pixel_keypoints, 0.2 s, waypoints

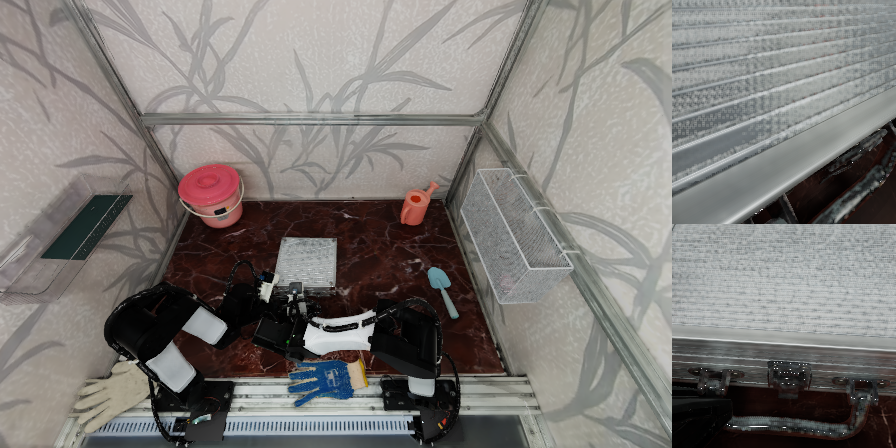R -105 242 829, -3 -28 96, 100 -4 2, 43. L -157 250 908, 70 -9 70, 71 8 -70, 12. Camera 886, 0 -64 -77

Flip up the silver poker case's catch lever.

R461659501457621501475620501 L421628497455612500452609491
